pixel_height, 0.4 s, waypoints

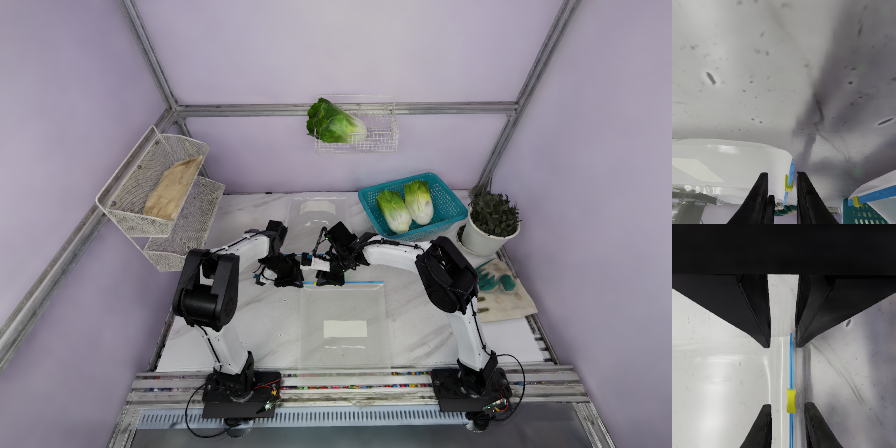R -59 822 459, -61 79 -4, -3 3 100, 22. L -124 827 453, 44 90 -3, -3 4 100, 20. Camera 874, -1 76 65, 100 1 0

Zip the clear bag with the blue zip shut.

R317280042502502499499 L302282038504502494497
